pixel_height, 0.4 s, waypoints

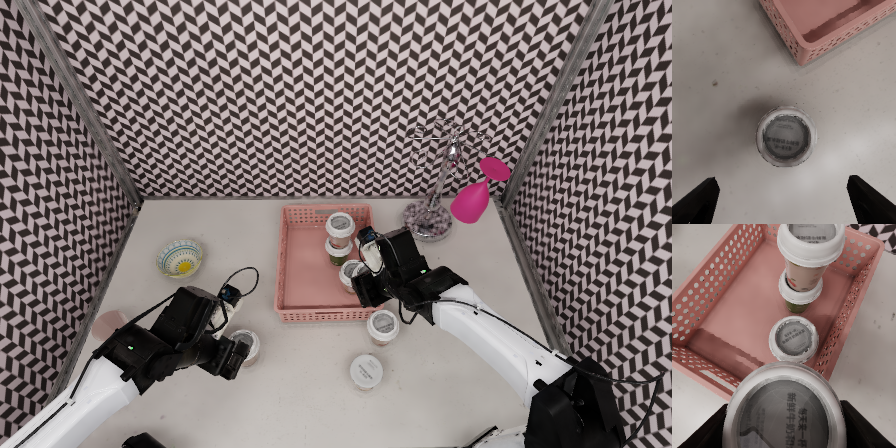R 78 717 451, -34 76 56, 86 0 52, 72. L -215 742 317, 21 87 45, 89 3 -46, 89. Camera 884, 1 76 65, 100 -1 0

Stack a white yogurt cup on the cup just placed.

R371271172505505503496 L222351127499502498501
